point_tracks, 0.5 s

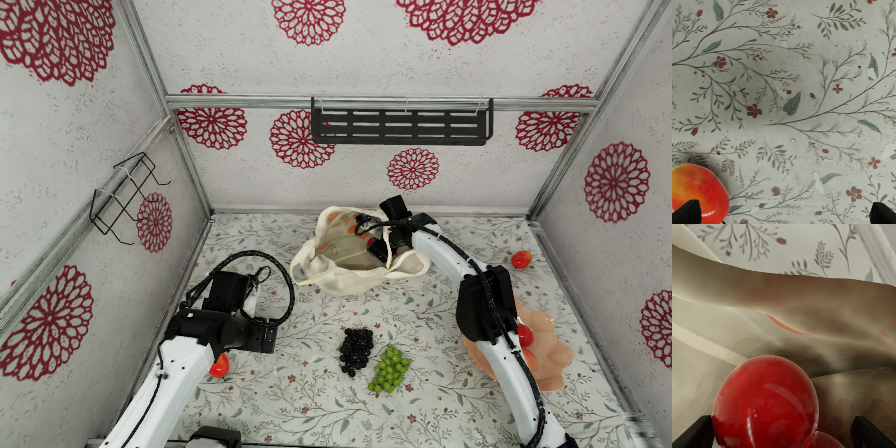R 139 60 1018, -21 21 95, 58 -76 30, 79. L -188 242 727, 7 33 94, 99 9 -11, 93. Camera 818, -1 -70 -71
0: (395.4, 236.3, 0.904)
1: (372.1, 255.6, 1.003)
2: (389.1, 231.0, 1.033)
10: (231.7, 331.3, 0.614)
11: (276.2, 335.7, 0.721)
12: (227.6, 329.5, 0.733)

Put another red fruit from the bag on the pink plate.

0: (392.1, 238.9, 0.917)
1: (369.1, 258.6, 1.015)
2: (385.5, 233.6, 1.047)
10: (231.8, 331.2, 0.614)
11: (276.4, 335.6, 0.721)
12: (227.4, 329.4, 0.733)
